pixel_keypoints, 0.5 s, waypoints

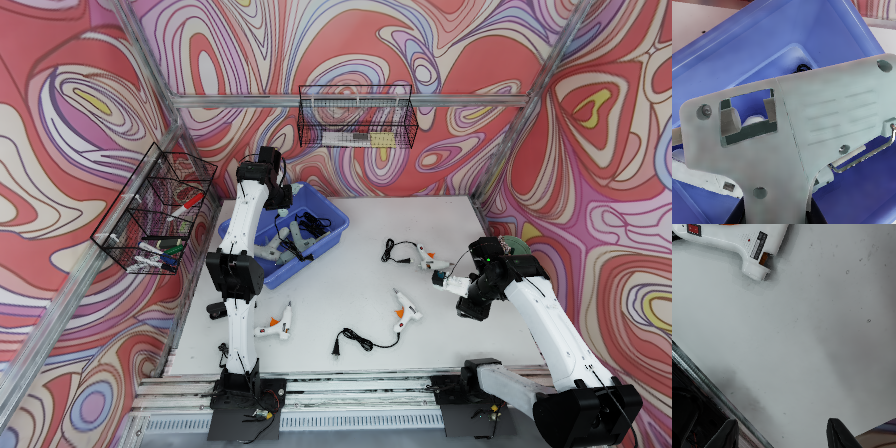R 352 222 753, -3 55 84, 48 -73 49, 51. L -176 -63 905, 8 24 97, 99 -11 -5, 30. Camera 886, 0 -63 -77

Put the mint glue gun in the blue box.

R596604551592644540578615536 L436475639445501611441502608
